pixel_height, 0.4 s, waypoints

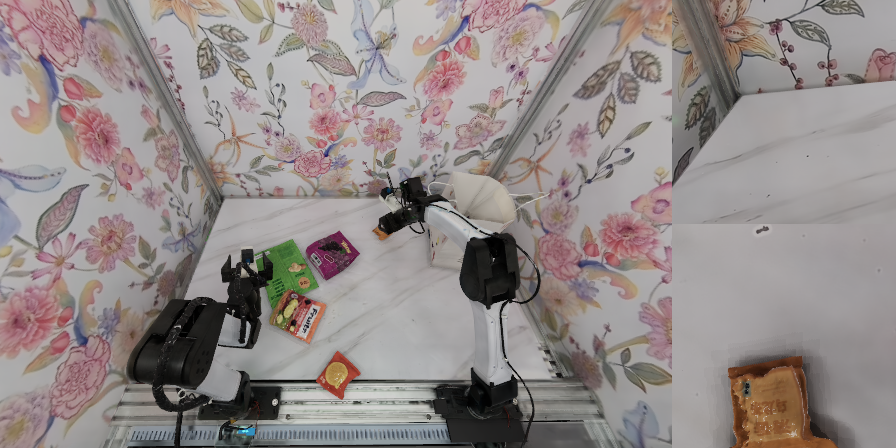R 196 712 598, -30 85 44, 83 0 55, 80. L -276 667 420, -28 7 96, 94 23 25, 94. Camera 799, 0 77 64, 100 0 0

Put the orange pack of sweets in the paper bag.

R381240086527461493495 L247257132500500500500
